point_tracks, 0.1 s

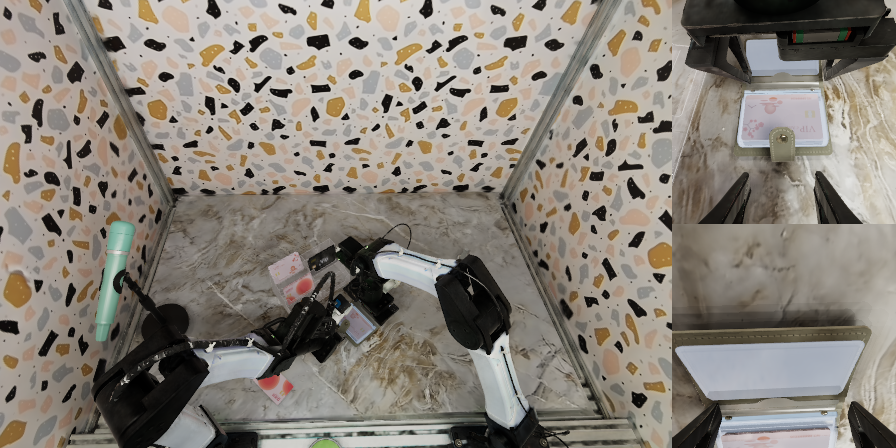R 90 229 953, 4 66 75, 66 55 -52, 90. L -3 262 874, 53 10 84, 66 58 -48, 44. Camera 893, 2 -65 -76
0: (371.3, 285.8, 0.863)
1: (355.4, 296.2, 0.981)
2: (384.5, 324.1, 0.924)
10: (305.5, 339.4, 0.772)
11: (343.5, 340.4, 0.858)
12: (326.4, 321.6, 0.889)

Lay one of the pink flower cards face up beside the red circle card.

0: (370.5, 283.3, 0.852)
1: (352.6, 293.2, 0.970)
2: (382.2, 322.2, 0.915)
10: (305.9, 338.6, 0.772)
11: (344.2, 339.8, 0.857)
12: (326.8, 320.8, 0.888)
